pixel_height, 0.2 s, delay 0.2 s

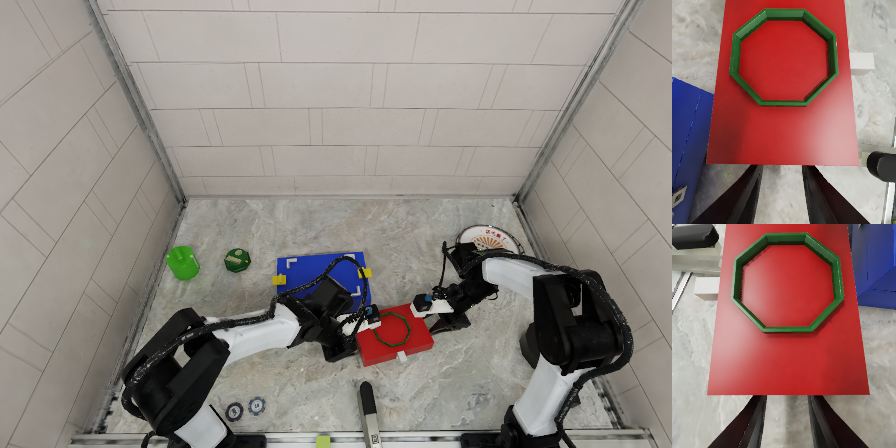R 232 838 391, -56 80 -20, -26 6 96, 40. L 43 830 339, 53 84 10, 27 -6 -96, 40. Camera 886, 1 76 65, 100 -1 0

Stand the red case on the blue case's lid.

R411309101504510505489 L330330104503511507490
